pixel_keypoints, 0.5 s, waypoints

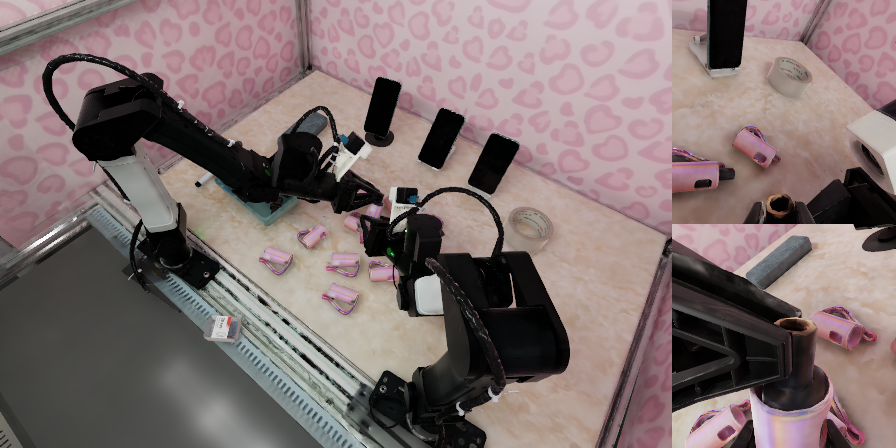R 77 -9 794, -43 -52 74, 86 1 50, 31. L 80 -61 767, 95 13 27, 17 49 -85, 14. Camera 733, 0 -58 -81

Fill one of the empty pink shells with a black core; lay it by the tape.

R573558475538508492546509472 L461421465521444469514429486
